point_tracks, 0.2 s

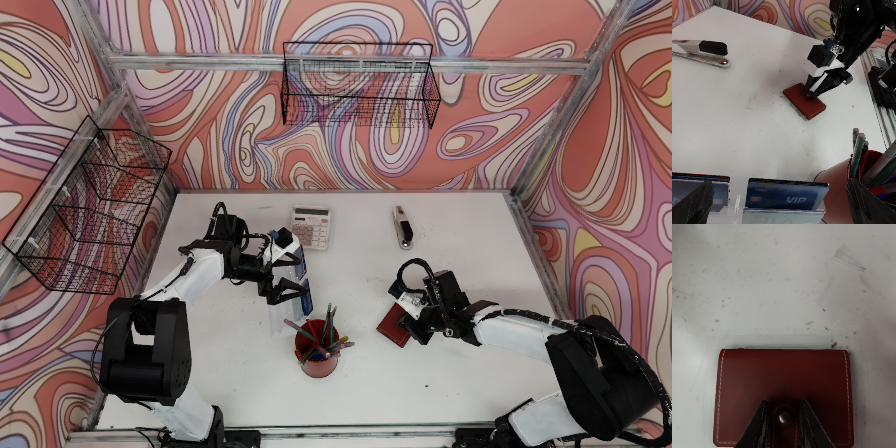R 171 241 913, -45 26 85, 61 -61 51, 20. L -85 119 836, 88 21 43, 23 60 -76, 93. Camera 891, 1 -63 -77
0: (437.4, 318.5, 0.811)
1: (400.2, 326.4, 0.903)
2: (408.4, 314.3, 0.924)
10: (247.5, 267.6, 0.785)
11: (302.9, 294.6, 0.793)
12: (295.5, 259.2, 0.880)

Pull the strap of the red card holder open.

0: (436.7, 318.4, 0.813)
1: (400.2, 325.6, 0.906)
2: (407.2, 315.2, 0.924)
10: (250.3, 261.3, 0.779)
11: (306.1, 288.7, 0.787)
12: (297.4, 255.6, 0.877)
